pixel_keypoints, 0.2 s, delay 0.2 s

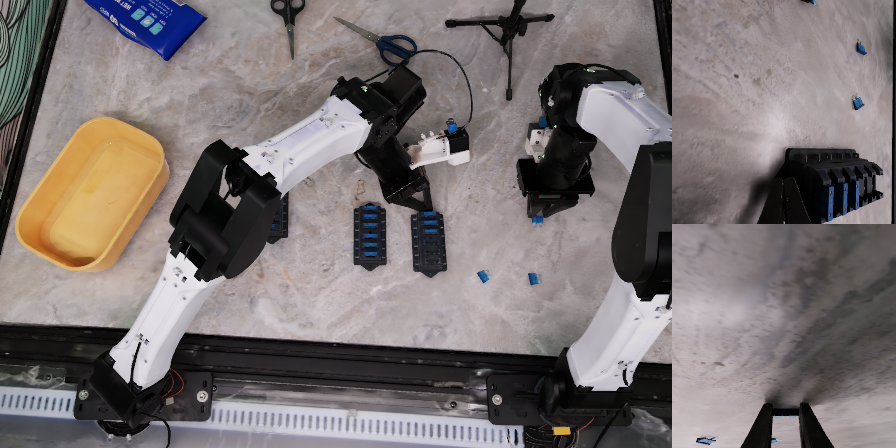R 325 -23 871, 3 57 82, 100 0 -3, 17. L 143 -30 874, 58 61 54, 9 61 -78, 0. Camera 845, -3 -31 -95

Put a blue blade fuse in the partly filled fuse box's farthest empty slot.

R731416450696477467710477468 L544406524581486528577475528
